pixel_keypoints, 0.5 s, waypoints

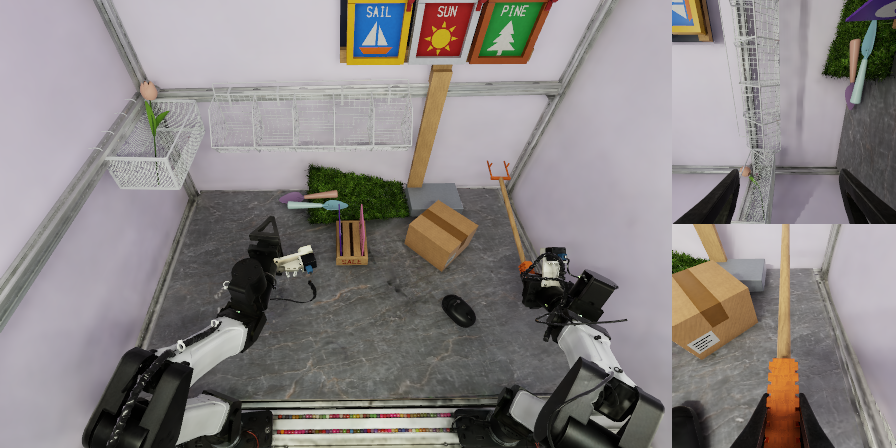R 491 134 849, 1 -34 94, 100 2 -1, 21. L -152 21 812, 9 -77 63, -1 64 77, 79. Camera 877, 0 -63 -77

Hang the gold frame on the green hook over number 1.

R714611587683583580690583581 L427577500441532503435491496
